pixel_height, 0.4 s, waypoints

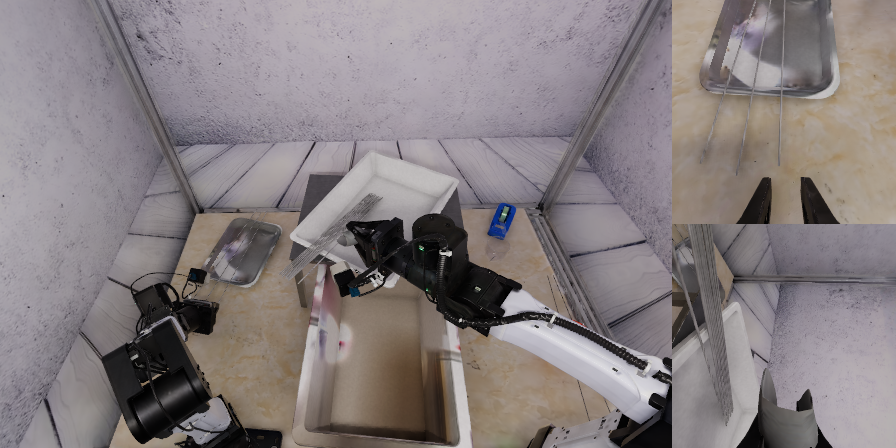R 15 504 444, -70 16 70, -12 -99 11, 21. L -352 822 478, 17 68 72, 98 -2 -21, 20. Camera 883, -3 74 68, 100 4 0

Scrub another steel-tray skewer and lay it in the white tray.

R354231378500500500497 L211307052503504500501
